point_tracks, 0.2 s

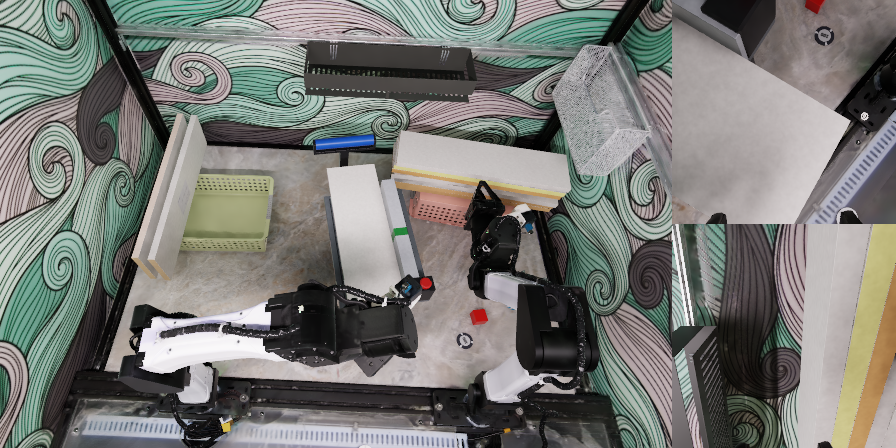R 347 -83 972, 11 -85 52, -2 52 85, 29. L 74 184 679, 42 19 89, 63 64 -44, 49. Camera 1000, 2 -51 -86
0: (485.0, 232.4, 0.909)
1: (484.3, 183.1, 0.951)
2: (477.5, 195.3, 0.993)
10: (352.7, 337.7, 0.573)
11: (394.4, 349.8, 0.664)
12: (366.5, 318.3, 0.694)

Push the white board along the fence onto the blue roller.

0: (484.9, 232.5, 0.910)
1: (484.3, 183.0, 0.950)
2: (477.4, 195.4, 0.993)
10: (358.4, 346.1, 0.583)
11: (388.6, 356.1, 0.684)
12: (363.6, 322.1, 0.707)
